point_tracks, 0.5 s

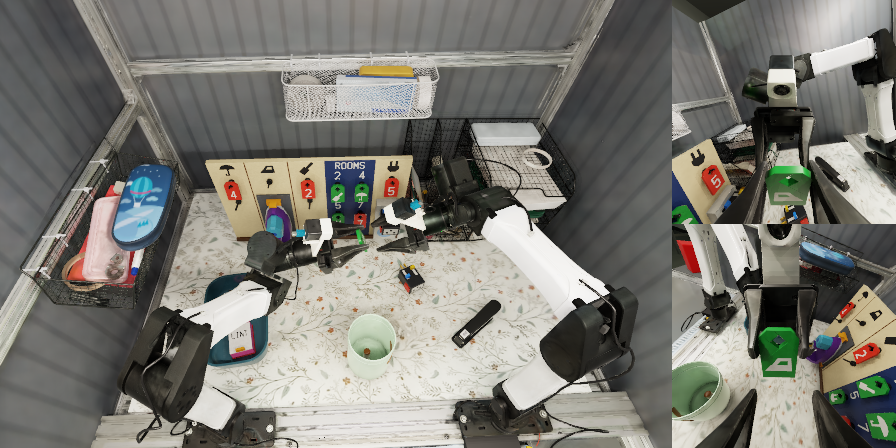R 93 26 719, -91 30 29, -17 -90 40, 51. L 48 27 688, 96 -26 -11, 20 90 -39, 36. Camera 900, -2 -61 -79
0: (436.4, 218.6, 0.684)
1: (383.9, 251.8, 0.705)
2: (376.3, 220.9, 0.733)
10: (303.3, 252.3, 0.701)
11: (362.8, 250.3, 0.677)
12: (356.7, 225.1, 0.699)

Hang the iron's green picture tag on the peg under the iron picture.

0: (442.5, 215.8, 0.674)
1: (389.3, 250.4, 0.691)
2: (380.7, 218.9, 0.720)
10: (286.8, 256.7, 0.711)
11: (338.3, 231.9, 0.727)
12: (333.6, 224.9, 0.735)
